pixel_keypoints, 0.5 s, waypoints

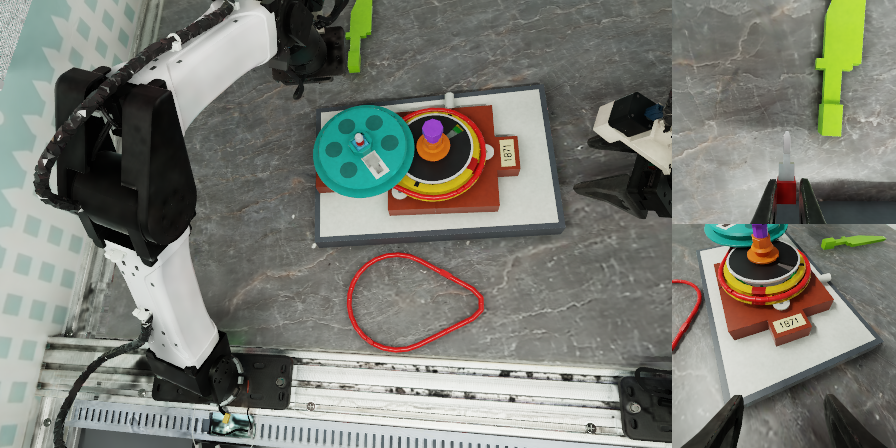R 315 -72 621, -63 -8 77, 38 -90 22, 59. L -23 -238 781, 18 -6 98, 98 -4 -19, 12. Camera 712, -20 -31 -93

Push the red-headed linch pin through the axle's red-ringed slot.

R817347546715436538716344548 L467259368491287392477290388
